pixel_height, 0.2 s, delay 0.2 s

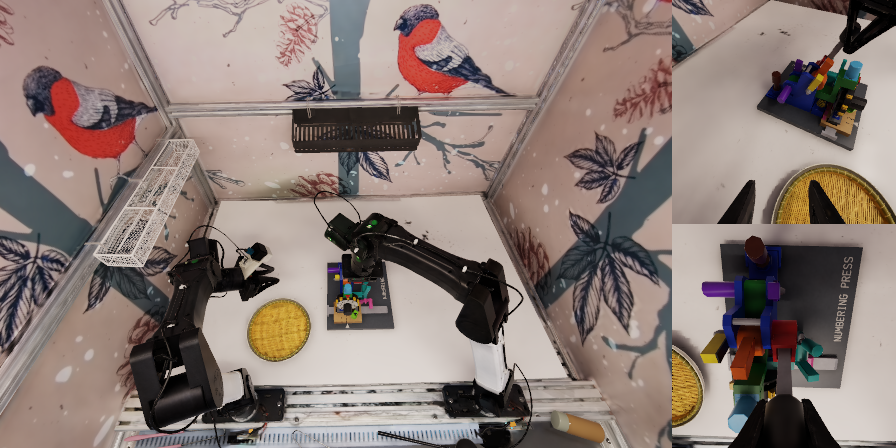R 56 717 399, -2 99 15, 100 2 3, 21. L -184 700 398, 76 53 39, 46 -1 -89, 36. Camera 883, -1 77 64, 100 1 0

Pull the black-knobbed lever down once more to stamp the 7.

R358262164519503500495 L272275184500500500499
